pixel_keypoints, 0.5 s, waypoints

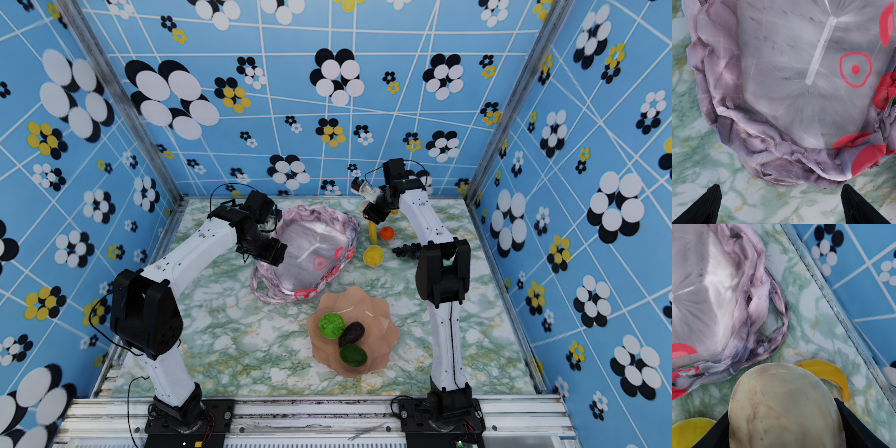R 117 -50 1012, -33 16 93, 54 -78 32, 63. L -197 89 891, 10 40 91, 93 29 -23, 85. Camera 888, 0 -64 -77

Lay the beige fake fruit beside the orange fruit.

R591469534570484543577472526 L418524500449555498416536501
